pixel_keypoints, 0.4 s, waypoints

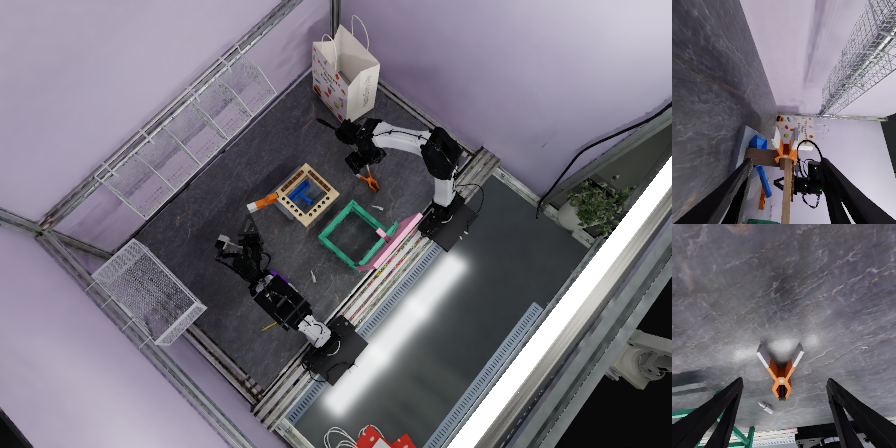R 102 -212 1547, 1 28 96, 83 -54 15, 83. L -282 -6 1430, -8 -93 36, 0 -36 -93, 65. Camera 1498, 0 -27 -96

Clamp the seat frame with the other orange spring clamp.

R528397525514430523538405524 L416549500413489497418505503
